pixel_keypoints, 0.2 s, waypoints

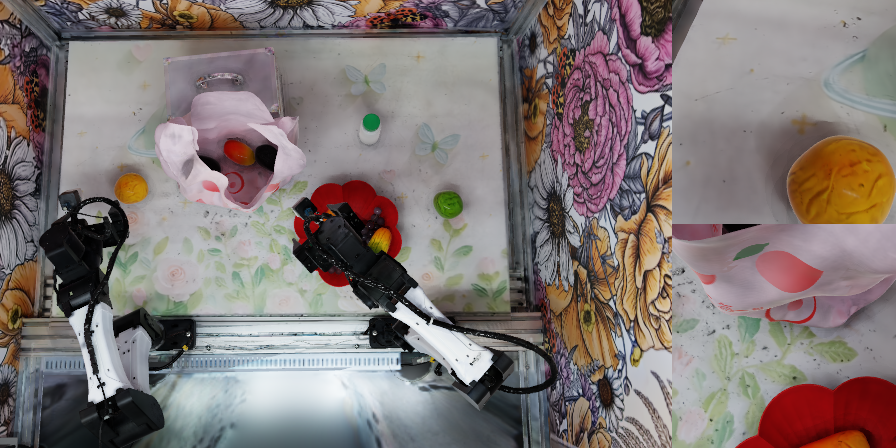R -43 4 1154, -50 -38 78, 71 -69 11, 93. L -522 -30 1265, -16 -69 70, 98 -19 3, 94. Camera 1410, 0 -16 -99

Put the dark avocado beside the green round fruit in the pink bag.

R512541503459532501501471501 L253539500289472500234487500
